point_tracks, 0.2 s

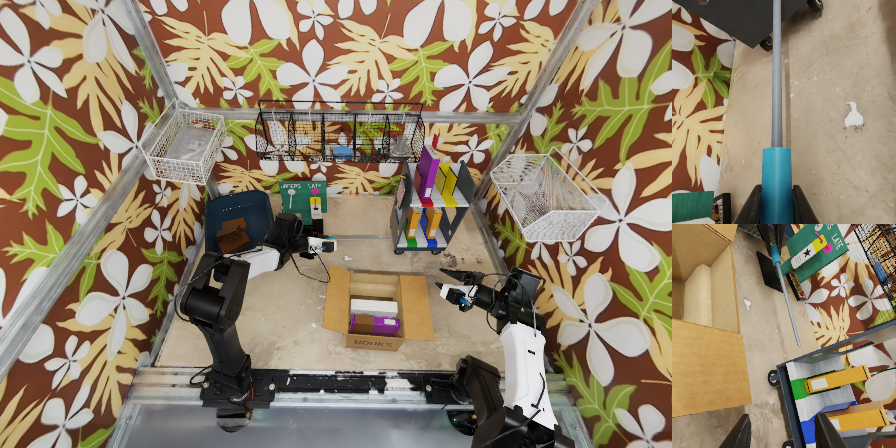R 296 150 761, -67 -30 68, 24 -95 -19, 37. L -36 54 944, 73 -7 68, 0 99 11, 17. Camera 880, 1 -63 -77
0: (488.0, 299.0, 0.680)
1: (439.5, 287.4, 0.766)
2: (445.9, 268.5, 0.756)
10: (296.7, 244.0, 0.863)
11: (325.5, 245.0, 0.947)
12: (325.5, 234.4, 0.942)

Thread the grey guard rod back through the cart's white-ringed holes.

0: (495.4, 293.8, 0.690)
1: (447.5, 275.9, 0.773)
2: (455.2, 259.4, 0.745)
10: (297.7, 240.3, 0.858)
11: (327.5, 237.2, 0.938)
12: (327.3, 231.5, 0.934)
